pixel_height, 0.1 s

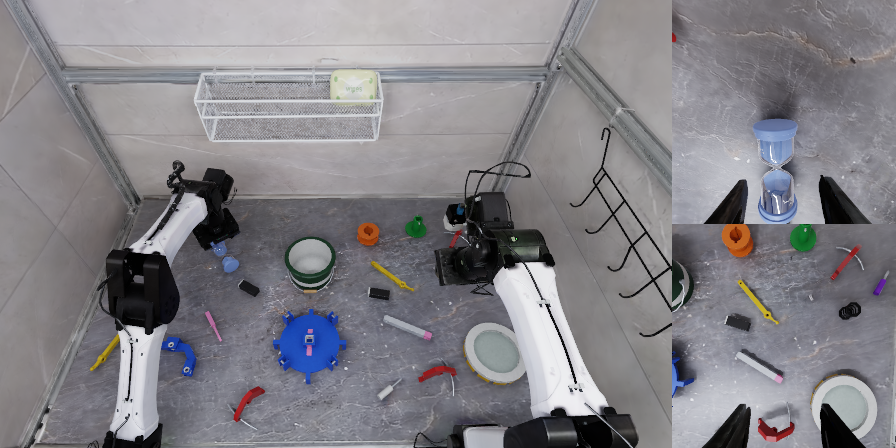R 237 643 430, -5 89 45, 99 0 11, 50. L -312 810 638, -13 96 25, 81 -4 58, 51. Camera 885, 0 76 65, 100 0 0

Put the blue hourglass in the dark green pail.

R452270242500500500499 L218243069497497504499
